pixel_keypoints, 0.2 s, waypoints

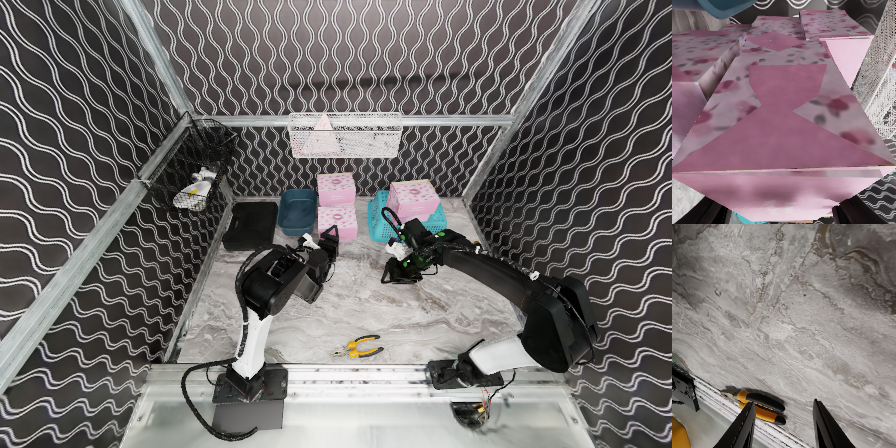R 172 182 731, -43 58 69, 89 17 42, 40. L -6 37 853, 29 -73 62, 2 -64 -77, 69. Camera 799, 0 -63 -78

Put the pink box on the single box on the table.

R578559500545583499560585499 L488553512498504515497523505
